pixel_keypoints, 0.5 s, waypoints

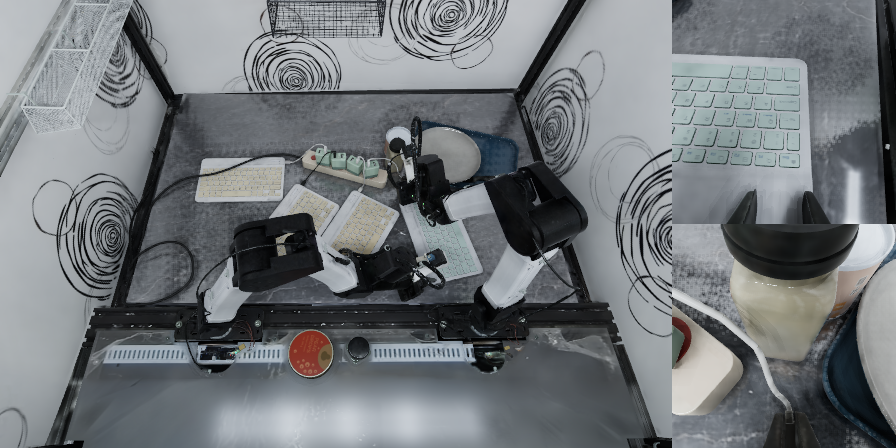R 192 -120 986, -21 -35 91, 95 -29 10, 9. L 227 126 871, 82 5 57, 25 86 -44, 27. Camera 854, -1 -45 -89

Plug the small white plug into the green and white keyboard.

R582472495563454499569453498 L555580505592590508587567505
